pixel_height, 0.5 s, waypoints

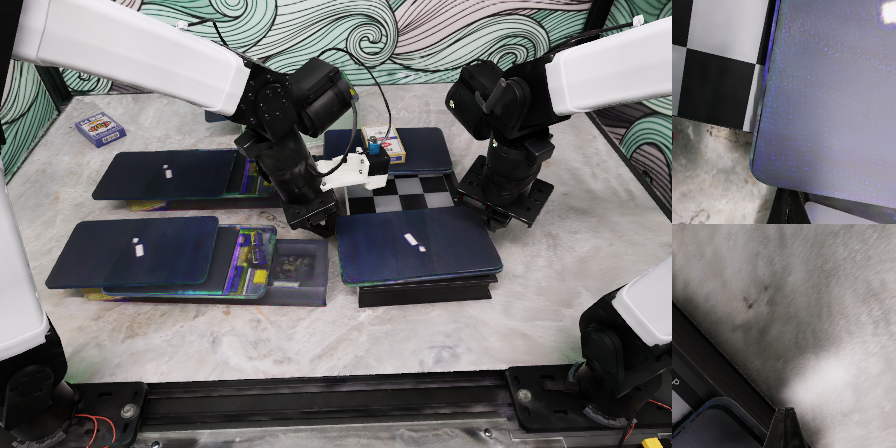R 213 456 459, 13 96 24, 79 5 -61, 0. L -24 456 452, 30 95 9, 28 0 -96, 0. Camera 508, -2 70 71, 100 2 0

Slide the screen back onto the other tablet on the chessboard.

R507211073500498501500 L318228056500500500500
